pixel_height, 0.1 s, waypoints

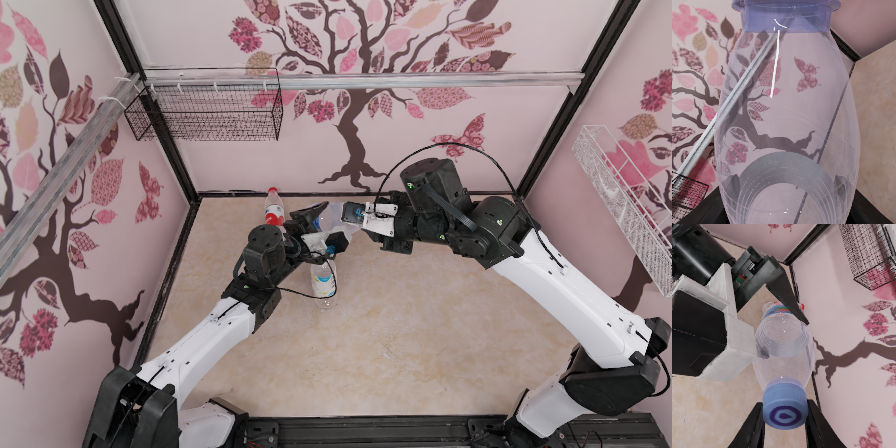R 58 492 432, -58 58 57, 16 -60 78, 30. L -18 559 492, 64 3 76, 43 82 -39, 67. Camera 874, -1 76 65, 100 1 0

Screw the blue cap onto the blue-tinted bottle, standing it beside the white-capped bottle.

R366223372480517517495 L330220317501501499460
